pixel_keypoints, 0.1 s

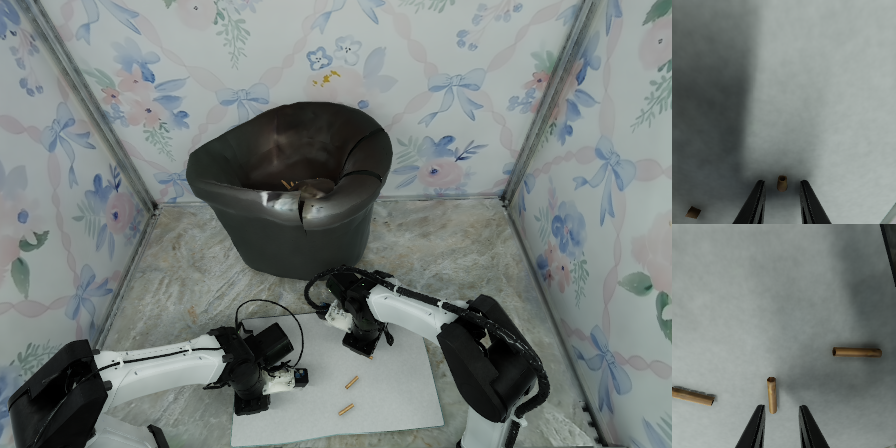R 63 276 863, 0 62 78, 45 -70 55, 24. L -168 381 819, 4 66 75, 17 74 -66, 25. Camera 876, -4 -66 -75

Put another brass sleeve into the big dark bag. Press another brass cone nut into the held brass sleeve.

R531653504525703496534674502 L412731500424775500424744500
